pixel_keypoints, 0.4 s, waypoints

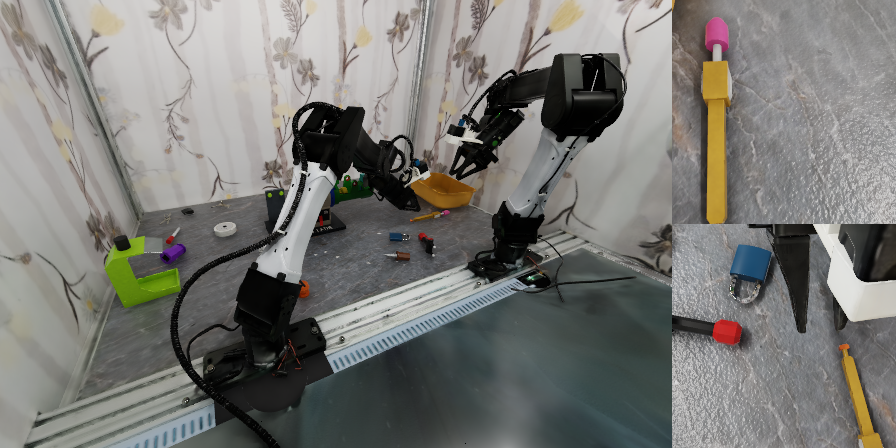R 346 -145 773, -61 73 32, -15 -50 85, 32. L 244 -52 841, 76 48 44, 25 41 -88, 26. Camera 430, 0 -88 -48

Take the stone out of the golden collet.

R653372500624428505617421495 L552449519577482540570475527
